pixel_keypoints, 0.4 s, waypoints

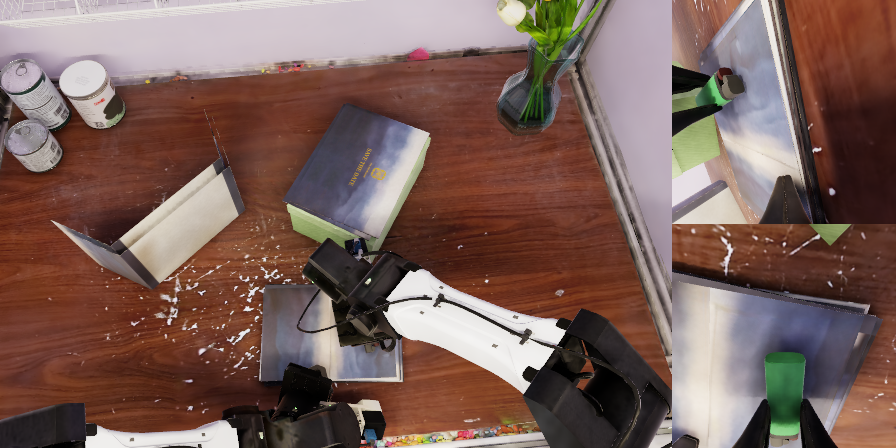R 49 154 852, -1 31 95, 98 -18 7, 23. L -26 223 835, 24 -30 92, -20 92 35, 0. Camera 874, -2 -43 -90

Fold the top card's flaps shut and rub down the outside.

R538631487528654489540650487 L456797508477732508480715509
